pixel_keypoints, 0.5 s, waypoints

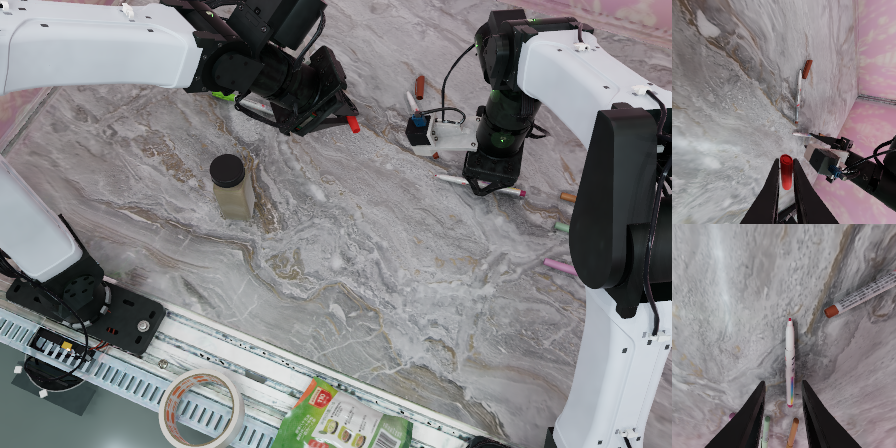R 205 -65 776, 1 46 89, 26 -86 45, 36. L 14 -147 733, 62 15 77, 72 -50 -48, 12. Camera 703, 0 -44 -90

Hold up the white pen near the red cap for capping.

R662365534638465530644413531 L449288502516329506505343499
